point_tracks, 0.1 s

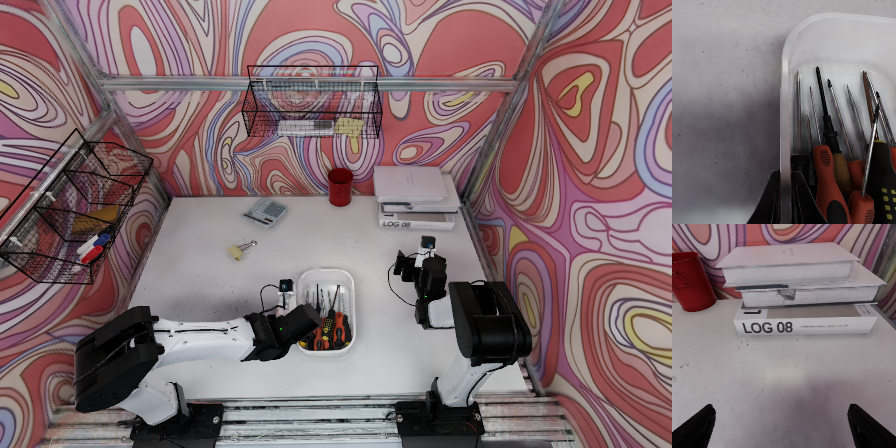R 240 93 952, 3 -51 86, 100 7 1, 92. L -107 247 860, 7 -5 100, 100 -5 -8, 6. Camera 883, 0 -64 -77
0: (424.4, 281.8, 0.849)
1: (397.3, 253.8, 0.951)
2: (434.4, 256.3, 0.952)
10: (286.2, 332.6, 0.740)
11: (301.2, 315.0, 0.859)
12: (291.7, 315.3, 0.861)

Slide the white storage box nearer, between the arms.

10: (282.9, 335.4, 0.737)
11: (295.7, 319.4, 0.856)
12: (288.3, 319.7, 0.857)
